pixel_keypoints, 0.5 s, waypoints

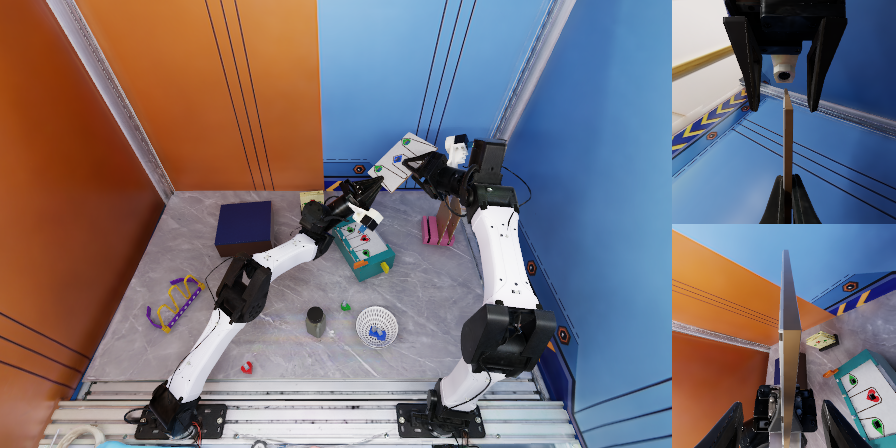R 187 -131 769, -61 -35 71, 55 46 70, 55. L 112 -109 816, 80 -56 -24, 54 48 69, 5. Camera 879, 0 -65 -76

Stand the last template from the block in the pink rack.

R620437501570403498583433504 L506476500544440496542434503
